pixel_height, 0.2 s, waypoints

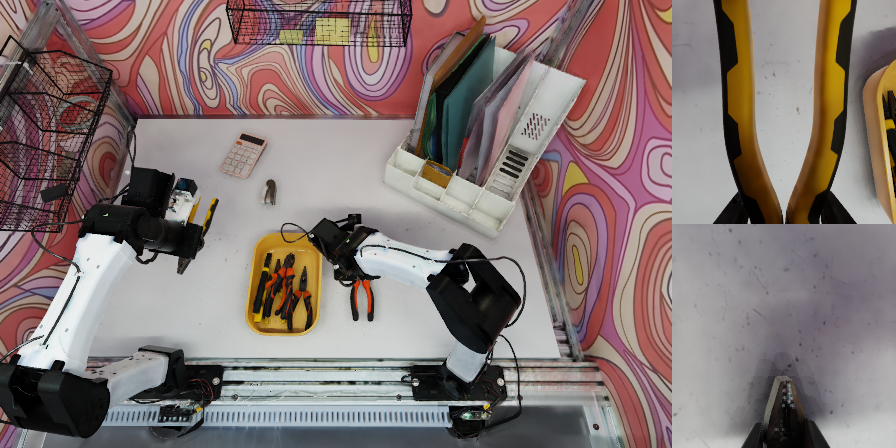R 55 904 365, 14 94 31, 99 -14 -1, 23. L -305 758 365, 9 94 34, 97 -1 -23, 40. Camera 933, 0 88 47, 100 0 0

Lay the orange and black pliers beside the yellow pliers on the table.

R357265027505499502477 L191241174500500500460
